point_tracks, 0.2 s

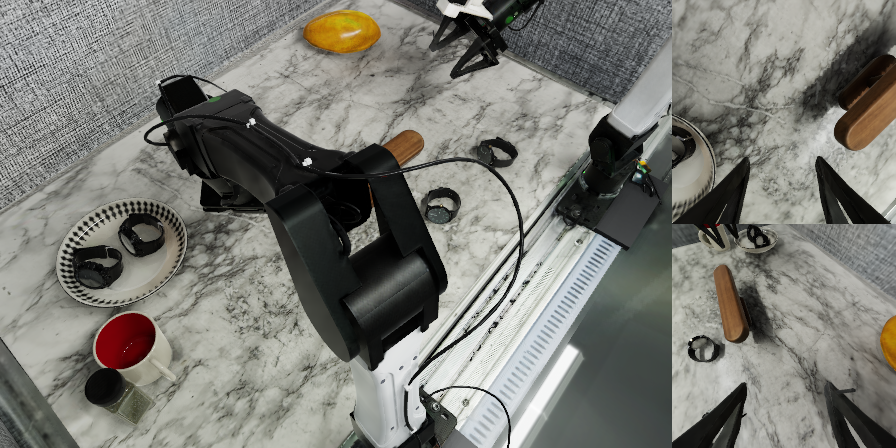R 198 -297 856, -72 57 40, -32 -78 54, 77. L -124 -34 720, 6 22 97, 100 2 -6, 64. Camera 693, 0 -56 -83
0: (504.0, 7.5, 0.808)
1: (459.1, 74.5, 0.830)
2: (434.7, 42.3, 0.882)
10: (232.7, 175.6, 0.604)
11: (281.7, 201.7, 0.718)
12: (226.4, 200.8, 0.723)

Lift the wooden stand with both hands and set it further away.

0: (487.5, 24.4, 0.792)
1: (450.7, 97.1, 0.813)
2: (419.6, 64.7, 0.861)
10: (265.8, 165.3, 0.605)
11: (323.9, 195.6, 0.707)
12: (271.6, 175.1, 0.733)
